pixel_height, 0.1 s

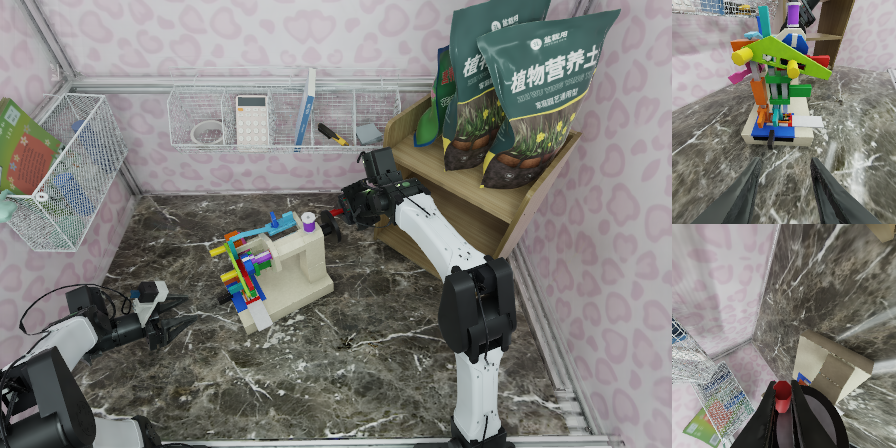R 4 678 611, -55 70 47, 37 70 -61, 16. L -329 749 391, 80 30 52, 54 1 -84, 49. Camera 879, -1 77 64, 100 1 0

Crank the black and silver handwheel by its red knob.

R343209222497499503493 L187309130500500500501
